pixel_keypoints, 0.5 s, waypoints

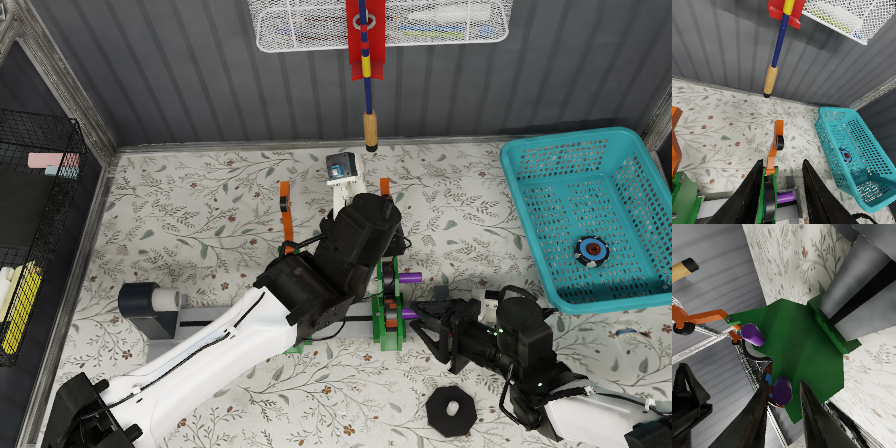R 130 144 852, -73 -27 63, 7 88 46, 32. L 56 -24 779, 26 -49 83, 92 -14 -37, 38. Camera 924, -7 -53 -85

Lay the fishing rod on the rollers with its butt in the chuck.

R682700462609630467609665467 L483442656536364586498349586
